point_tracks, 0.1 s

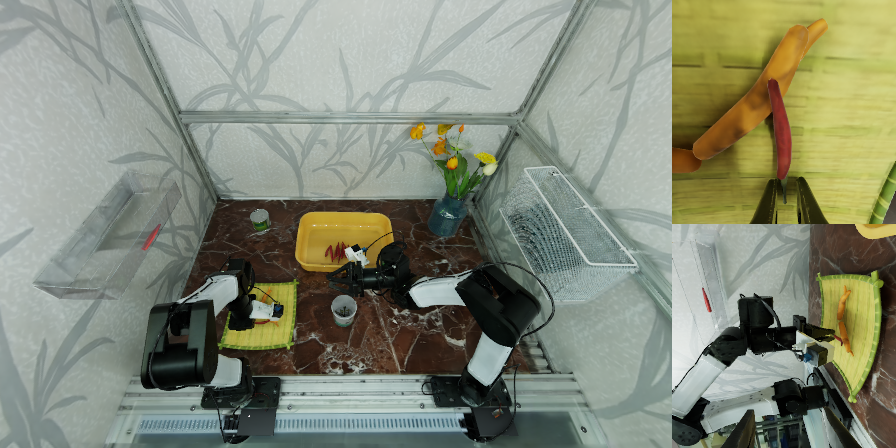R -11 164 781, -99 9 10, 13 66 74, 43. L -273 308 849, -5 68 73, 7 73 -68, 13. Camera 868, 0 -64 -76
0: (374.3, 278.5, 0.770)
1: (330.5, 275.6, 0.758)
2: (333.6, 286.7, 0.805)
10: (240.2, 305.2, 0.762)
11: (247.5, 328.4, 0.838)
12: (249.0, 318.1, 0.860)

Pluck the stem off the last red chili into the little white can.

0: (374.3, 278.5, 0.770)
1: (330.5, 275.5, 0.757)
2: (333.6, 286.8, 0.805)
10: (240.3, 305.0, 0.762)
11: (247.8, 326.5, 0.842)
12: (249.0, 318.7, 0.859)
